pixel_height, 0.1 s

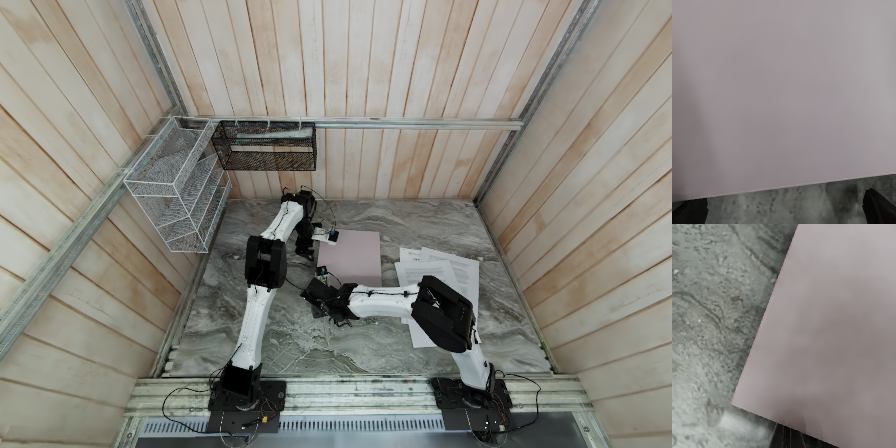R -40 861 389, -24 85 47, 95 11 28, 0. L -77 857 601, 26 96 -6, -20 -1 -98, 93. Camera 876, 0 76 65, 100 -1 0

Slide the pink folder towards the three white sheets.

R324301021501502499500 L317249024499503496500
